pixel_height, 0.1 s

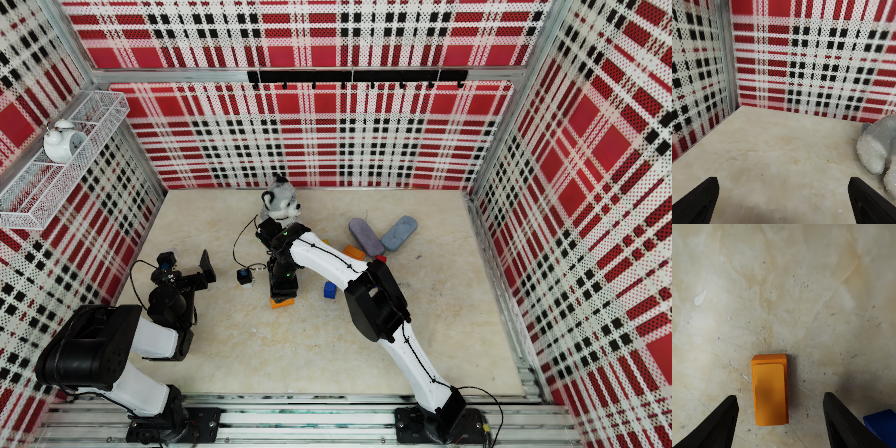R -168 827 438, -32 94 -5, -22 -2 97, 60. L -405 746 490, -18 3 98, 98 -6 18, 95. Camera 887, 0 78 63, 100 1 0

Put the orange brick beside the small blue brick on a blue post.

R277294054496498499499
